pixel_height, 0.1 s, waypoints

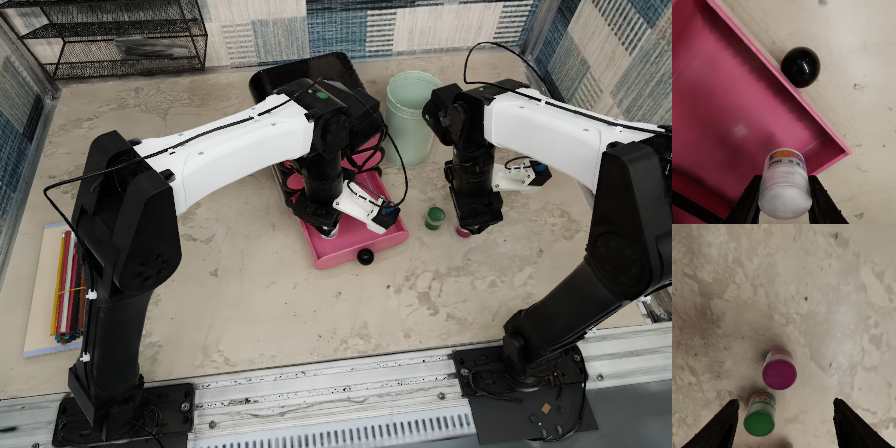R 231 635 402, 24 97 1, 11 -1 -99, 70. L -14 623 374, 6 100 -3, -40 -1 -92, 33. Camera 714, 0 86 51, 100 0 0

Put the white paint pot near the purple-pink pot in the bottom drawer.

R468220042501500500501 L328231054499500501467
